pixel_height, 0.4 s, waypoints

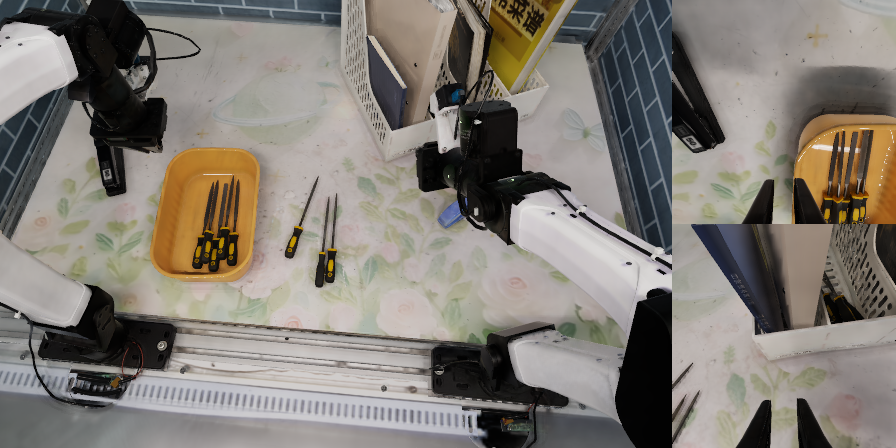R 153 593 415, -25 64 72, 96 9 26, 19. L -308 592 428, 0 99 12, 100 0 1, 17. Camera 710, 0 90 43, 100 0 0

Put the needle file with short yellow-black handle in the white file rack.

R368194097439523488501 L151146118500500500499
